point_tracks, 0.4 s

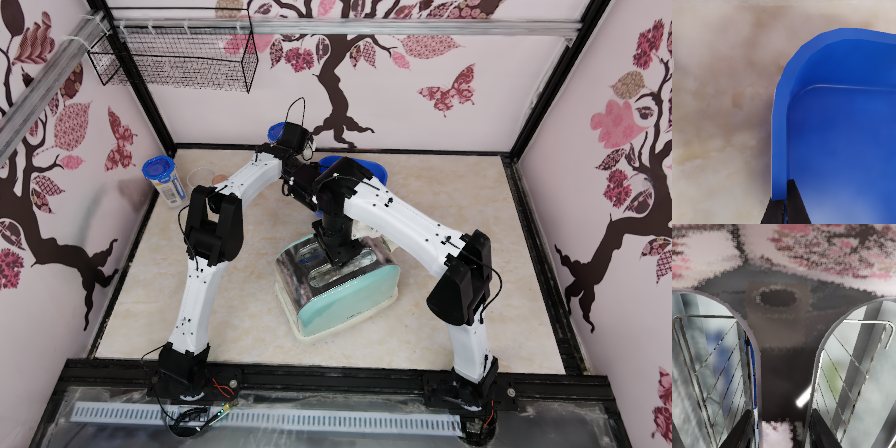R 0 74 791, -3 59 81, 47 72 -51, 36. L -66 -128 1085, 34 12 93, 93 7 -35, 2. Camera 890, -1 -57 -82
0: (337.5, 225.9, 0.695)
1: (329.9, 248.7, 0.806)
2: (342.2, 268.9, 0.777)
10: (295.4, 170.1, 0.973)
11: (316.9, 180.7, 1.081)
12: (310.0, 180.5, 1.088)

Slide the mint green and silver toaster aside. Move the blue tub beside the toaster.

0: (338.3, 226.4, 0.695)
1: (334.7, 255.8, 0.797)
2: (339.0, 263.0, 0.786)
10: (295.0, 171.1, 0.975)
11: (316.2, 181.8, 1.083)
12: (310.0, 181.6, 1.090)
